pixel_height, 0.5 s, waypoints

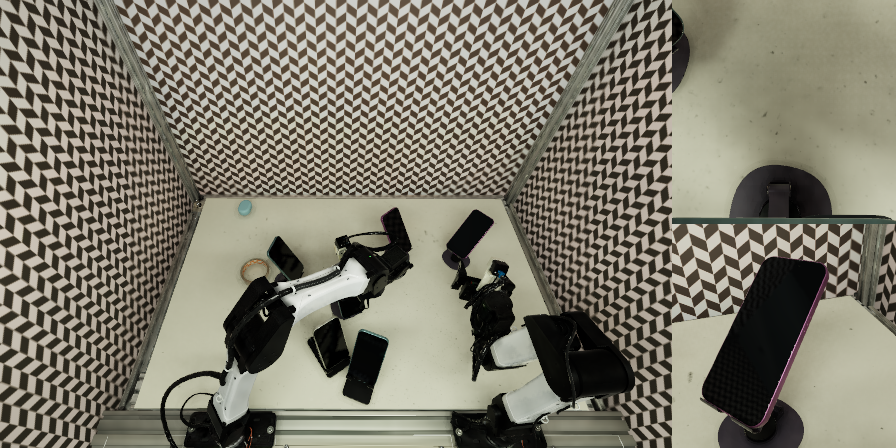R 389 776 468, 23 12 97, 97 5 -24, 94. L 28 782 442, -26 81 52, 91 3 41, 94. Camera 905, 0 78 63, 100 0 0

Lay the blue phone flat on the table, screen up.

R481270130 L346280125498500497462
